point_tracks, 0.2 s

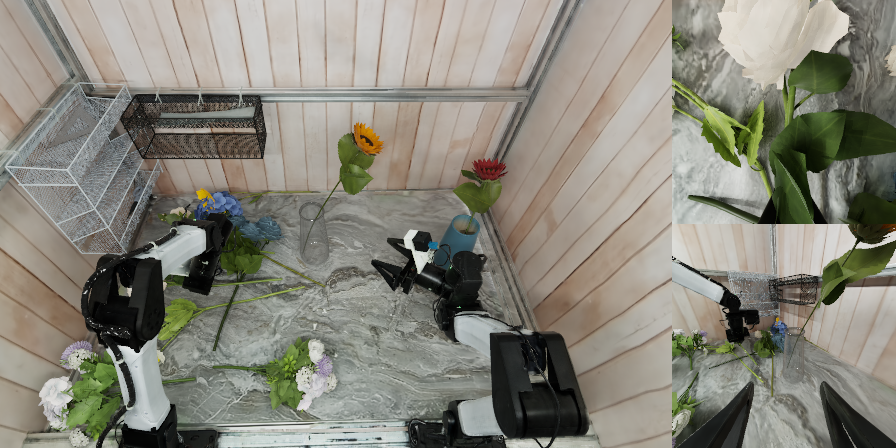R 111 66 818, -83 -43 35, 55 -63 54, 70. L -371 169 956, -42 59 69, 4 -75 66, 2. Camera 901, 0 -63 -77
0: (433.5, 278.3, 0.775)
1: (374.8, 266.8, 0.793)
2: (393.9, 239.9, 0.842)
10: (203.9, 264.5, 0.873)
11: (197.9, 283.8, 0.964)
12: (195.4, 291.0, 0.949)

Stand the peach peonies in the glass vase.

0: (433.5, 278.3, 0.775)
1: (374.8, 266.9, 0.793)
2: (393.9, 239.9, 0.842)
10: (200.8, 255.2, 0.815)
11: (195.1, 276.5, 0.906)
12: (192.8, 283.4, 0.893)
